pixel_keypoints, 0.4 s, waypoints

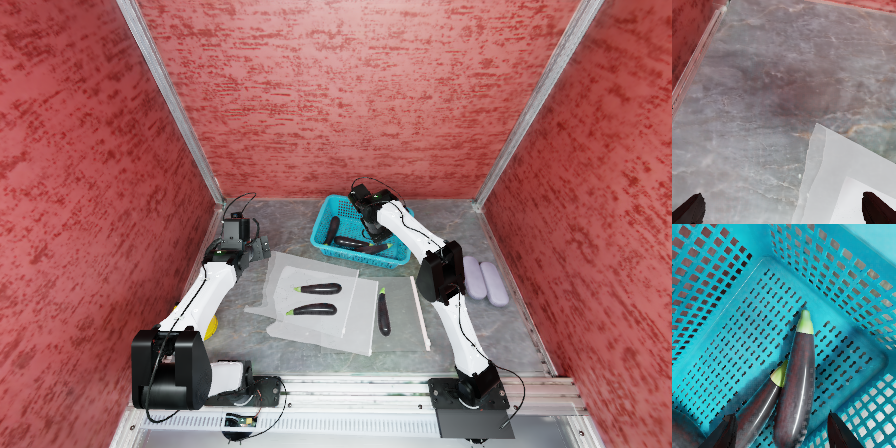R 150 34 951, 24 32 91, 47 79 -40, 51. L -278 76 854, -18 -5 98, 97 -19 17, 91. Camera 880, 0 -64 -77

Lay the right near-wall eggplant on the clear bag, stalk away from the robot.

R539500537540507528549528530 L407545500429532499397541502
